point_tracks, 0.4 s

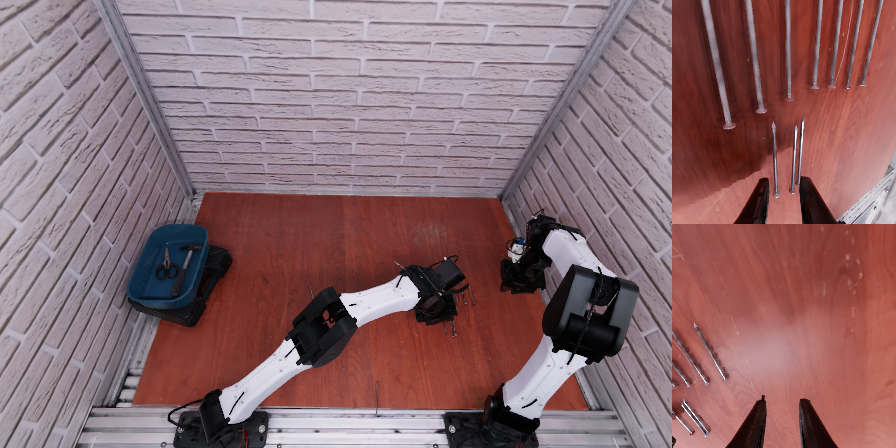R 482 182 915, -4 64 77, 96 23 -15, 22. L 295 258 903, 50 54 68, 87 -31 -39, 21. Camera 887, 3 -63 -78
0: (530.0, 266.0, 0.823)
1: (501.0, 287.3, 0.918)
2: (516.8, 291.3, 0.912)
10: (430.4, 301.5, 0.821)
11: (451.0, 316.4, 0.895)
12: (436.1, 319.4, 0.911)

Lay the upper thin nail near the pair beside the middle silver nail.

0: (530.1, 266.0, 0.822)
1: (501.1, 287.4, 0.917)
2: (516.7, 291.3, 0.911)
10: (430.0, 296.7, 0.785)
11: (451.1, 313.5, 0.859)
12: (435.2, 316.7, 0.874)
